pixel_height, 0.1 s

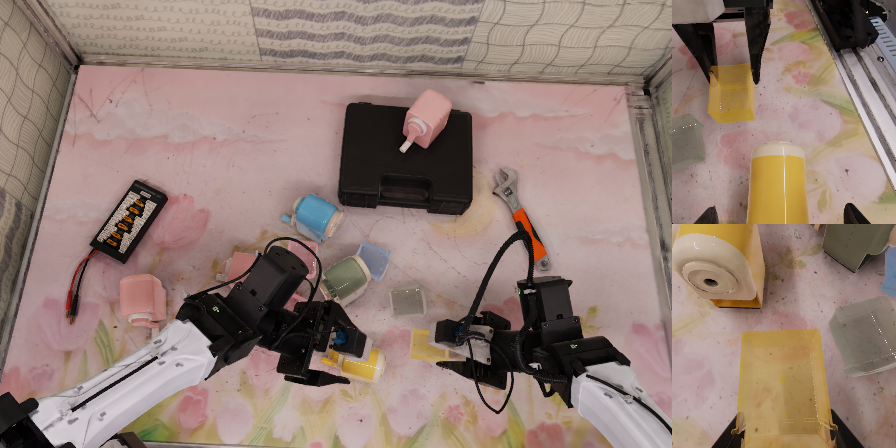R 175 853 114, -68 73 12, 19 1 98, 46. L 17 795 98, 76 62 -19, -25 0 -97, 69. Camera 911, 0 94 35, 100 0 0

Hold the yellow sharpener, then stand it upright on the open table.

R447349058500500500454 L352356091500499500499
